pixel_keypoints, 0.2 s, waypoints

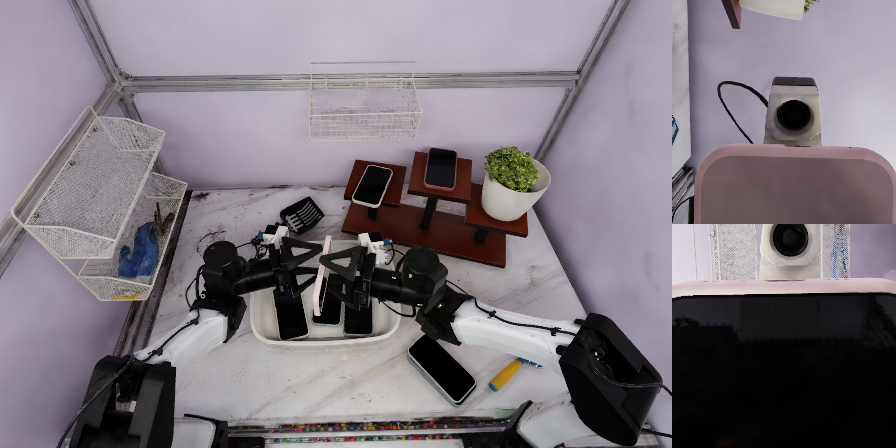R -16 95 725, -96 -18 20, 3 65 76, 75. L -39 76 747, 96 -21 18, 0 -67 -75, 77. Camera 878, 0 -64 -77

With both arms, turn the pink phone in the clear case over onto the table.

R553592496490558500492593487 L425576493484539492486575481
